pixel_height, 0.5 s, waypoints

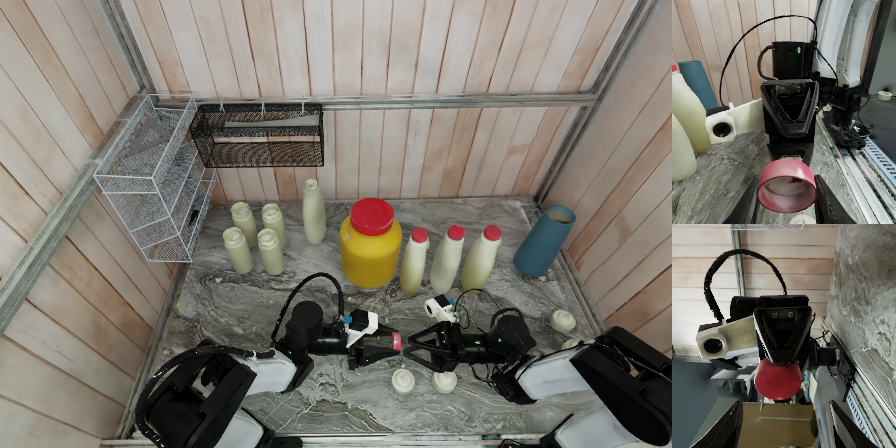R 133 736 308, -100 -4 2, -4 100 1, 62. L 93 731 316, 100 3 -4, -4 3 -100, 38. Camera 911, -2 75 66, 100 3 0

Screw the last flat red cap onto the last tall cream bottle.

R401343182501502501500 L392342180500500500462
